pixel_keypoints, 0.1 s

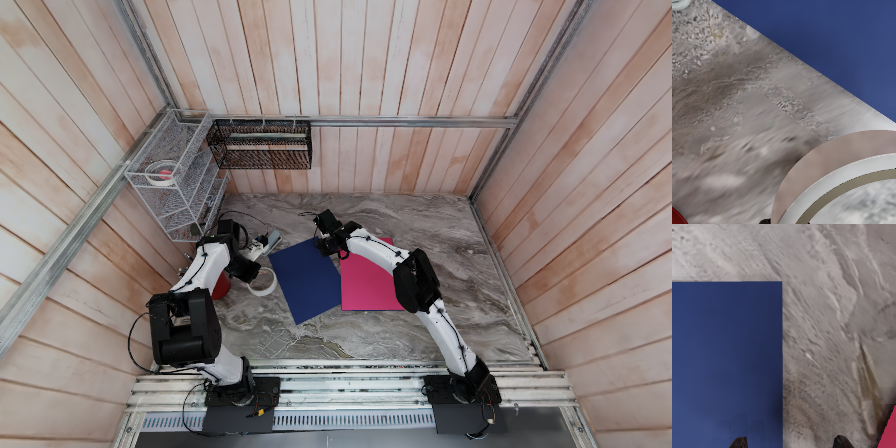R -30 86 1024, -22 21 95, 90 -35 28, 41. L -275 167 896, 11 46 88, 87 39 -31, 12. Camera 892, 0 -63 -78

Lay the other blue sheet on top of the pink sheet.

R499527500484539498500528502 L400556492419576495414571492
